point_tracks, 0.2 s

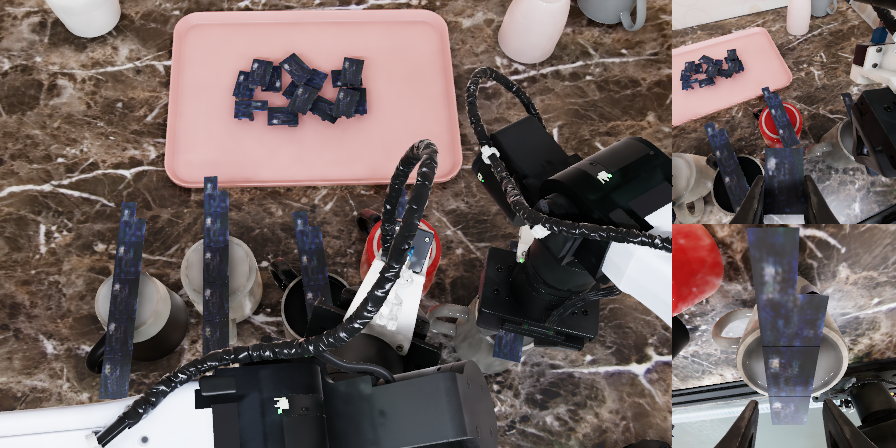R 173 102 663, -6 51 86, 97 23 -7, 47. L 46 66 591, 27 -42 87, 93 35 -12, 26. Camera 787, 2 -38 -93
0: (554.8, 273.3, 0.560)
1: (479.8, 320.6, 0.665)
2: (547.8, 337.3, 0.660)
10: (355.7, 387.4, 0.487)
11: (414.0, 310.0, 0.588)
12: (364.6, 291.2, 0.593)

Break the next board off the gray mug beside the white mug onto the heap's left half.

0: (567.5, 266.3, 0.528)
1: (482.3, 310.4, 0.637)
2: (564.7, 331.1, 0.630)
10: (304.1, 286.6, 0.532)
11: (368.5, 248.5, 0.636)
12: (350.8, 236.9, 0.640)
